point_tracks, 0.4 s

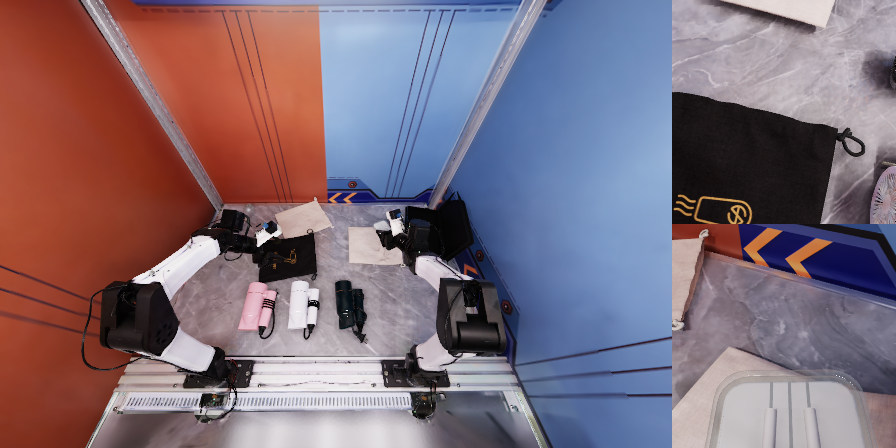R 198 23 823, -38 -36 85, 91 -32 27, 57. L -208 95 747, 76 22 61, 32 69 -65, 84. Camera 793, -1 -65 -76
0: (404.6, 242.9, 0.721)
1: (376.7, 233.0, 0.813)
2: (392.8, 226.7, 0.834)
10: (245.6, 244.7, 0.674)
11: (281.4, 261.2, 0.713)
12: (277.4, 239.4, 0.781)

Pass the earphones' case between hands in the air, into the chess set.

0: (415.1, 236.9, 0.741)
1: (392.4, 224.6, 0.844)
2: (407.4, 222.1, 0.852)
10: (235.4, 246.9, 0.658)
11: (274.5, 256.8, 0.719)
12: (263.6, 237.7, 0.777)
